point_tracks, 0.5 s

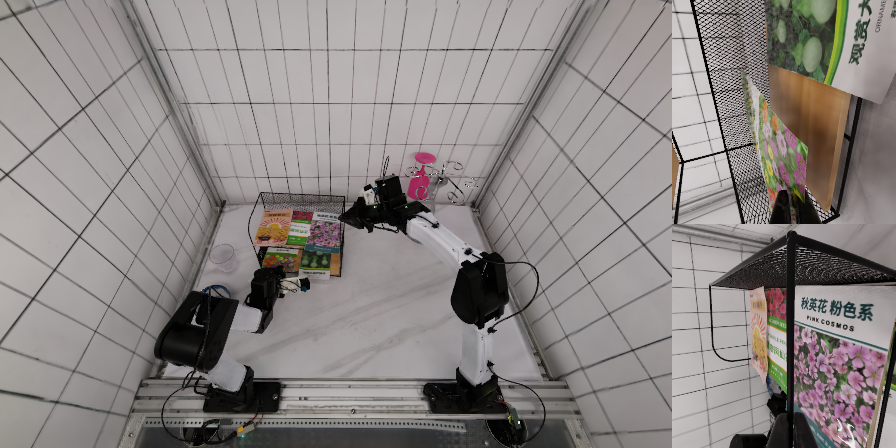R 21 -19 865, -82 9 57, 51 58 64, 5. L -192 156 943, 7 -41 91, -3 91 41, 5. Camera 889, 0 -65 -76
0: (377.1, 213.8, 0.797)
1: (340.8, 215.6, 0.857)
2: (344.7, 220.4, 0.874)
10: (270.1, 291.3, 0.834)
11: (280.5, 272.3, 0.948)
12: (280.1, 266.3, 0.938)

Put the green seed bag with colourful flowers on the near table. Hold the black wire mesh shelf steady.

0: (377.1, 213.7, 0.797)
1: (341.2, 216.1, 0.859)
2: (344.3, 219.9, 0.872)
10: (270.4, 289.2, 0.831)
11: (280.1, 269.6, 0.944)
12: (279.7, 264.6, 0.936)
